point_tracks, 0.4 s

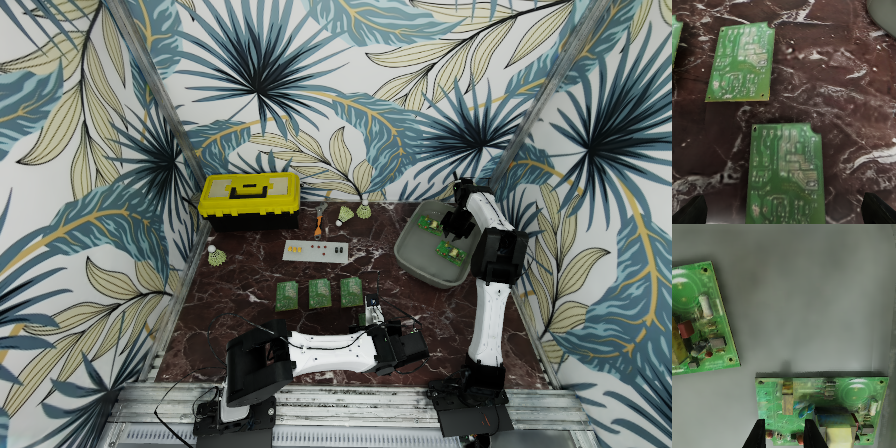R 425 47 1040, 4 56 83, 79 49 -37, 23. L 105 289 788, 2 -3 100, 99 -12 -2, 90. Camera 887, 1 -63 -78
0: (461.1, 218.0, 0.941)
1: (445.1, 233.8, 1.048)
2: (456.1, 239.7, 1.032)
10: (378.8, 346.6, 0.668)
11: (392.7, 324.5, 0.786)
12: (353.7, 328.8, 0.789)

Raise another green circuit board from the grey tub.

0: (458.3, 222.9, 0.968)
1: (442.9, 239.3, 1.072)
2: (453.8, 245.0, 1.055)
10: (378.8, 346.6, 0.668)
11: (392.8, 324.5, 0.786)
12: (353.6, 328.8, 0.789)
